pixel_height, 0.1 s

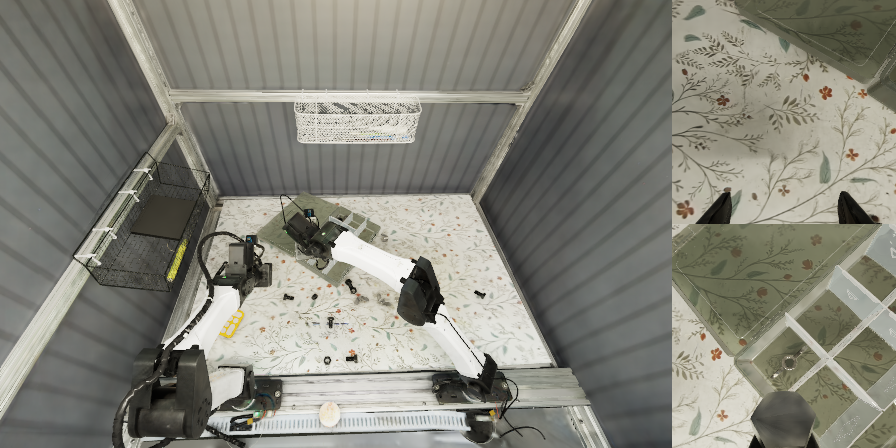R -81 740 508, -18 82 55, 98 8 20, 15. L -241 766 434, -2 78 62, 100 0 3, 59. Camera 880, 0 77 63, 100 0 0

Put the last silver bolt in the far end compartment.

R306242150508503506485 L259271114500500500501
